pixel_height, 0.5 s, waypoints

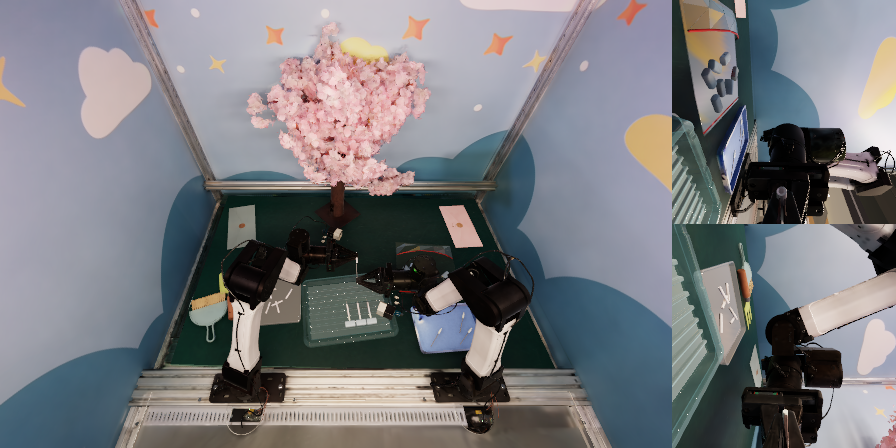R 76 745 389, -100 1 0, -1 -100 3, 4. L 59 754 482, 100 1 -3, 1 -100 5, 4. Camera 883, 0 77 63, 100 0 0

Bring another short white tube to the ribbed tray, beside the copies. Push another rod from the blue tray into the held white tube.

R361281136499500499497 L354255132501498499497
